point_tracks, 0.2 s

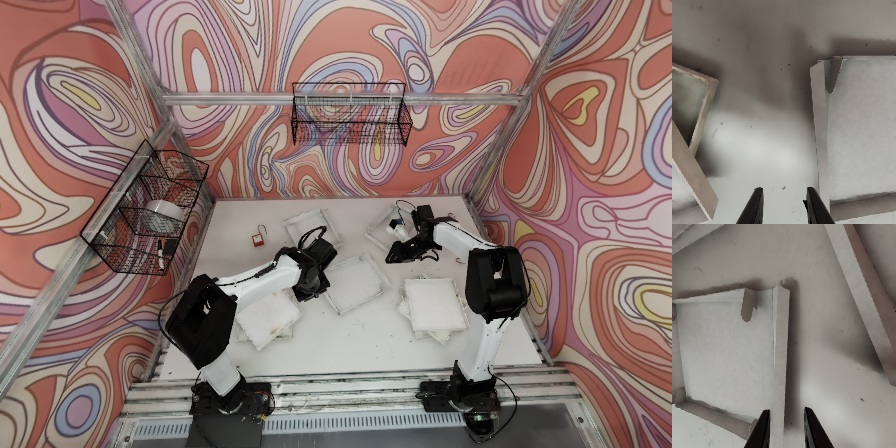R 186 123 944, -56 46 69, 79 2 62, 22. L -72 212 865, 3 46 88, 89 -42 19, 28. Camera 871, 1 -64 -77
0: (416.9, 245.6, 0.861)
1: (386.3, 260.2, 0.931)
2: (394.4, 259.5, 0.957)
10: (308.6, 280.7, 0.759)
11: (320.1, 287.9, 0.870)
12: (306.3, 295.1, 0.861)

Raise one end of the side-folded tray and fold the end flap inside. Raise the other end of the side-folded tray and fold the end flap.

0: (415.9, 244.7, 0.866)
1: (384.6, 258.9, 0.934)
2: (392.5, 258.2, 0.961)
10: (307.2, 281.3, 0.754)
11: (318.6, 287.4, 0.866)
12: (304.9, 294.7, 0.857)
